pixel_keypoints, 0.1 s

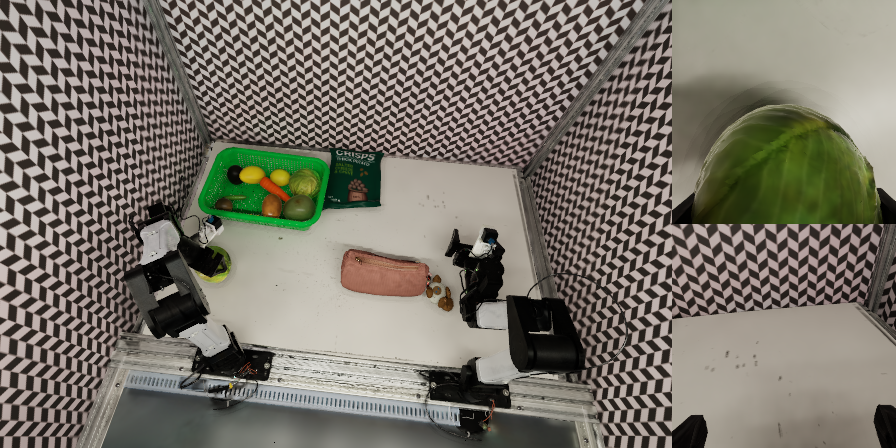R 384 36 988, 18 -75 64, 98 19 -6, 93. L -359 107 996, 20 36 91, 87 35 -34, 89. Camera 978, 2 -51 -86

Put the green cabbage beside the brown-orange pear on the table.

R639572500 L349536499384563506365548493
